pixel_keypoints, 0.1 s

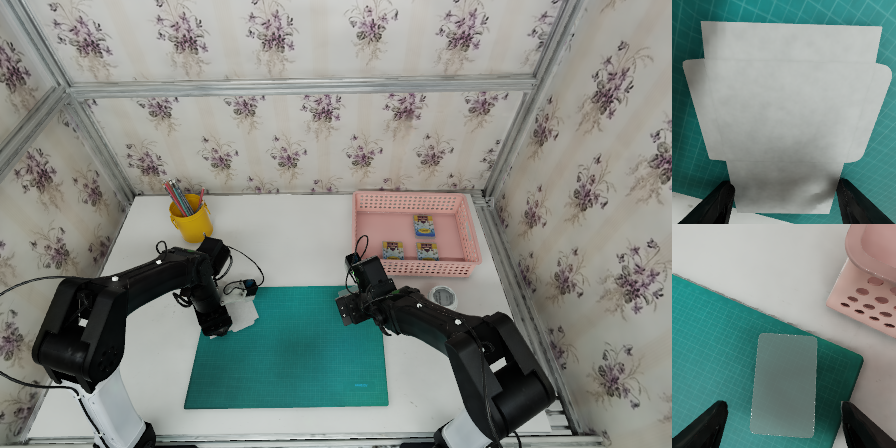R 55 188 924, -23 14 96, 91 -31 26, 79. L -293 237 930, 1 65 76, 47 66 -58, 68. Camera 881, 0 -64 -76

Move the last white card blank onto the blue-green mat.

R536622513502627513541606512 L368603496387660499377621494
